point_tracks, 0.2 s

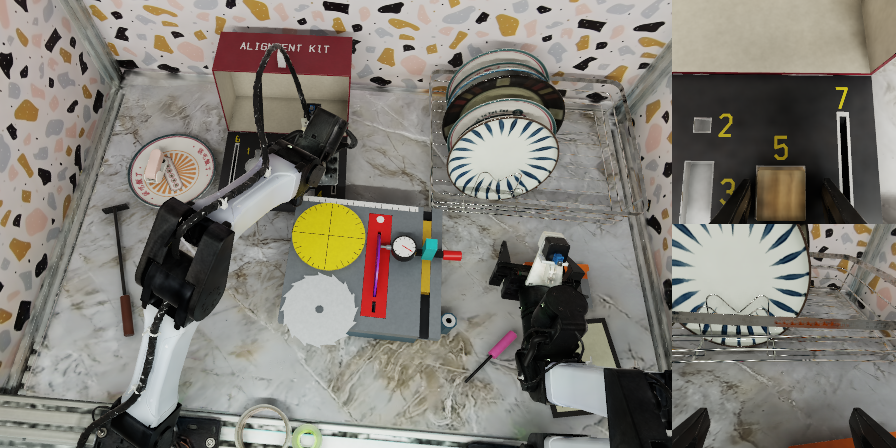R 349 49 868, 16 -74 65, 99 13 -11, 93. L -45 -118 986, 2 -15 99, 100 3 -1, 48. Camera 887, 1 -43 -90
0: (538.9, 308.9, 0.790)
1: (499.3, 247.3, 0.874)
2: (564.5, 255.6, 0.862)
10: (309.4, 167.6, 0.867)
11: (330.4, 166.1, 0.985)
12: (297.1, 165.2, 0.986)

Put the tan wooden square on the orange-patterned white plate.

0: (538.9, 308.9, 0.790)
1: (499.3, 247.1, 0.873)
2: (564.5, 255.5, 0.862)
10: (308.8, 169.1, 0.868)
11: (329.5, 167.9, 0.986)
12: (296.0, 166.6, 0.987)
